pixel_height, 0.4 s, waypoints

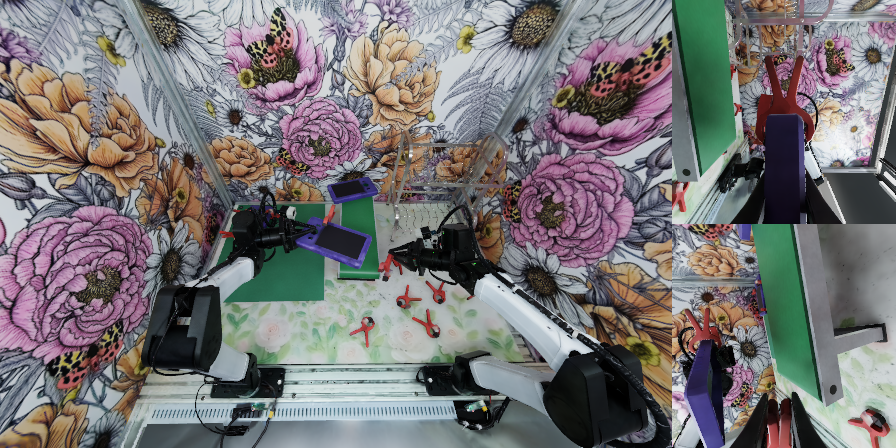R 182 583 374, -78 45 43, 41 89 -18, 18. L -72 520 413, 98 0 20, 0 -100 0, 22. Camera 796, 0 76 65, 100 0 0

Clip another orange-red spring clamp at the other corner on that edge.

R400230261516505520482 L312231276500500500478
